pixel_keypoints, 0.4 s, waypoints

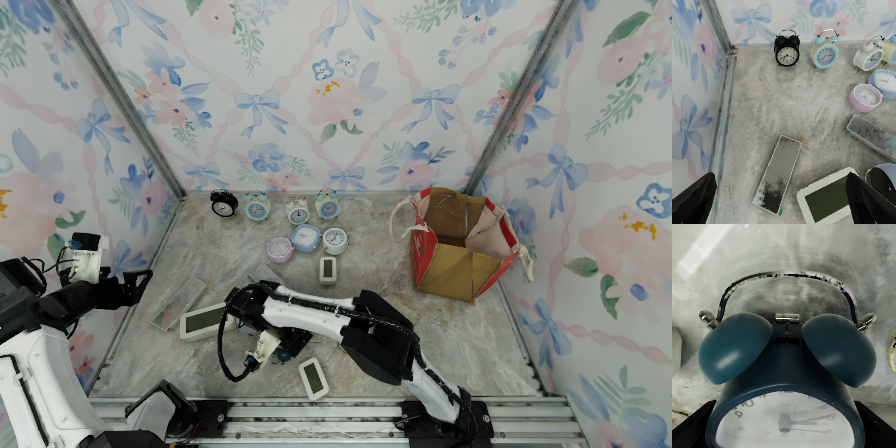R -123 293 733, 11 54 83, -78 -48 41, 91. L -459 108 597, 6 -25 97, 100 6 -4, 91. Camera 796, 0 -63 -78

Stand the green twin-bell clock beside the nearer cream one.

R442646500466678508444647493 L238617500317576500266571500
